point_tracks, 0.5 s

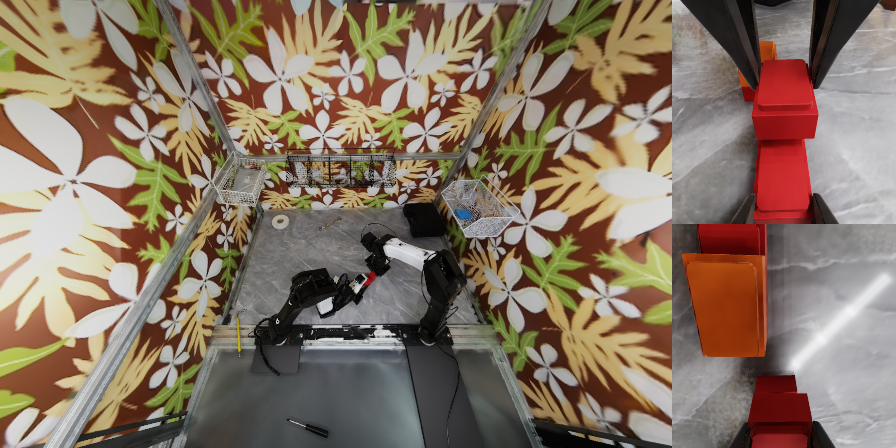R 190 235 913, 3 65 76, 63 58 -52, 31. L 136 297 920, 74 -24 63, 62 59 -51, 31. Camera 922, -2 -64 -77
0: (378.7, 259.9, 0.822)
1: (371.3, 268.8, 0.926)
2: (379.0, 276.2, 0.900)
10: (346.6, 296.5, 0.845)
11: (367.6, 288.6, 0.907)
12: (360.3, 280.7, 0.933)

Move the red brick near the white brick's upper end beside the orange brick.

0: (377.8, 261.4, 0.819)
1: (372.3, 271.7, 0.916)
2: (375.3, 274.8, 0.906)
10: (346.6, 296.5, 0.845)
11: (365.3, 286.1, 0.915)
12: (362.5, 283.0, 0.925)
